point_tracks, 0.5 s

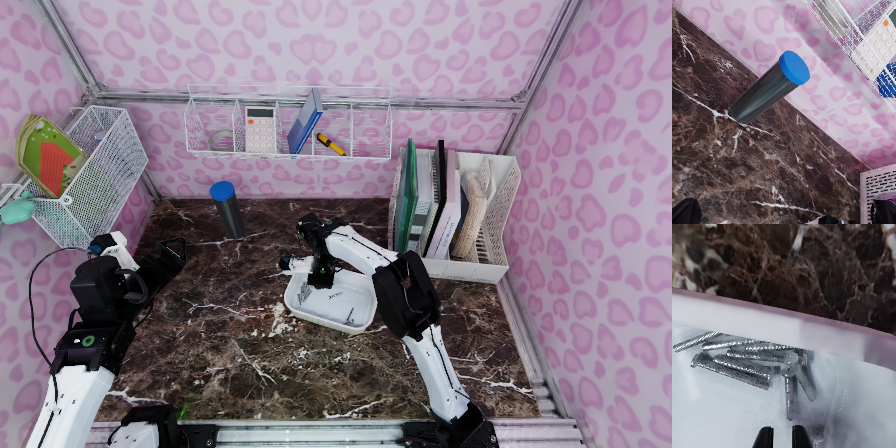R -49 170 955, -17 63 76, 13 -75 65, 10. L -354 64 715, 8 -50 86, 72 -57 -40, 92. Camera 876, 1 -64 -77
0: (324.7, 261.1, 0.863)
1: (317.7, 289.0, 0.945)
2: (319.5, 279.6, 0.964)
10: (135.0, 293.1, 0.612)
11: (182.8, 239.9, 0.693)
12: (154.9, 268.1, 0.738)

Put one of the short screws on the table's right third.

0: (323.4, 265.2, 0.879)
1: (316.9, 291.9, 0.961)
2: (318.8, 282.4, 0.981)
10: (135.0, 293.0, 0.612)
11: (182.8, 239.8, 0.693)
12: (154.9, 268.0, 0.738)
